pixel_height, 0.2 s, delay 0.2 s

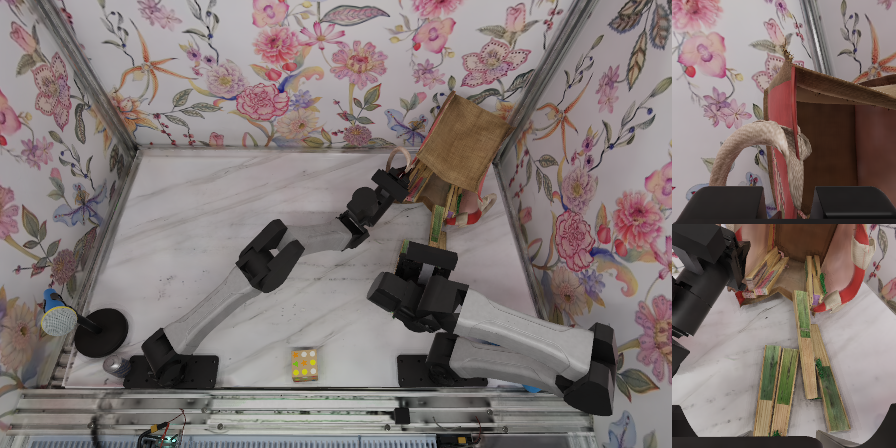R 194 803 362, 22 54 81, 96 1 -27, 53. L 209 797 690, 63 -31 71, 77 25 -58, 6. Camera 932, 2 84 54, 100 -2 0

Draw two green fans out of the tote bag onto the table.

R460258211479495502501 L416158212525504541494
